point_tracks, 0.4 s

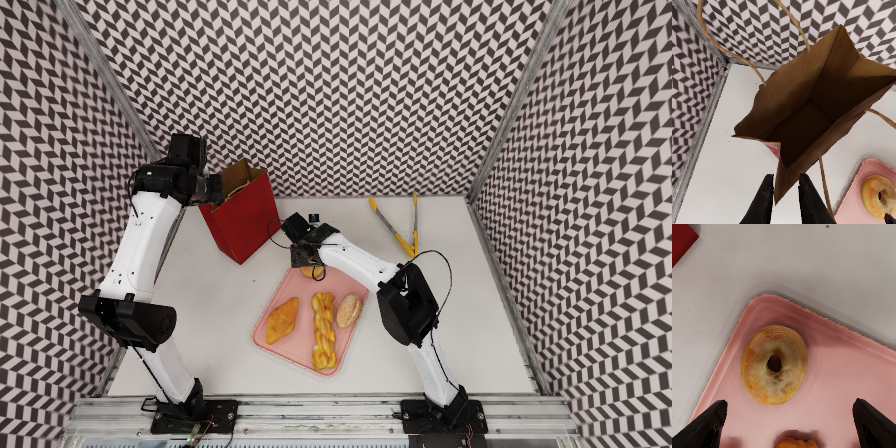R -59 100 920, -2 20 98, 100 -6 4, 94. L -329 -82 795, -15 -2 99, 98 -15 14, 17. Camera 878, -2 -63 -78
0: (314.6, 252.9, 0.803)
1: (297.7, 258.1, 0.918)
2: (335.1, 255.7, 0.922)
10: (196.2, 188.3, 0.677)
11: (217.5, 191.7, 0.798)
12: (202.9, 193.6, 0.793)

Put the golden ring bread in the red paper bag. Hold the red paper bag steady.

0: (308.9, 252.8, 0.806)
1: (293.8, 261.7, 0.921)
2: (331.2, 259.0, 0.922)
10: (194.9, 183.4, 0.683)
11: (215.8, 189.4, 0.805)
12: (201.3, 191.5, 0.799)
